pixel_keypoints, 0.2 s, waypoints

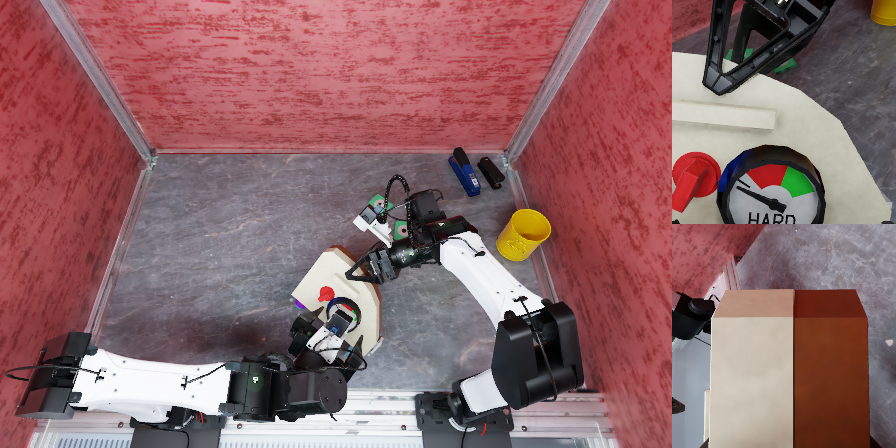R 41 95 793, -87 34 34, 29 -19 94, 56. L 5 196 722, 46 -43 78, 81 55 -17, 89. Camera 924, -1 -52 -85

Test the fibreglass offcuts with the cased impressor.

R584520482529547531534539479 L473714548526673544478629551
